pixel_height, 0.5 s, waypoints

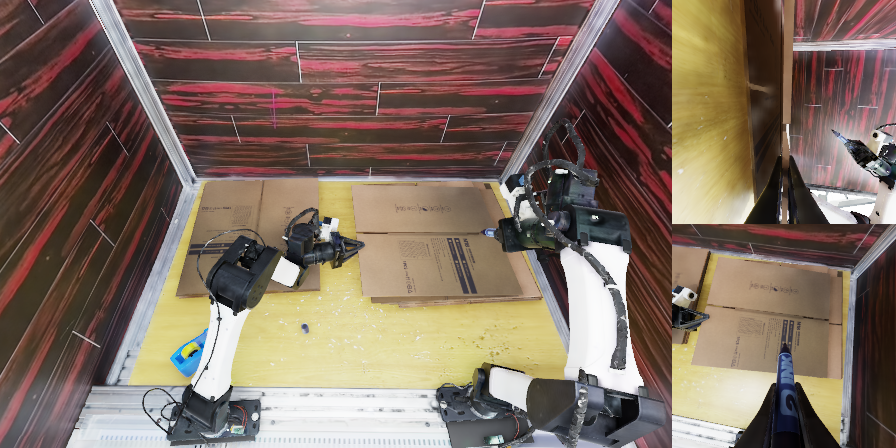R 357 582 418, -9 82 56, 99 0 15, 18. L 65 796 530, 96 12 26, 12 -99 1, 6. Camera 874, 0 79 61, 100 1 0

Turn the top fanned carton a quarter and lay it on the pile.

R502234291500500500482 L346239139500481497494
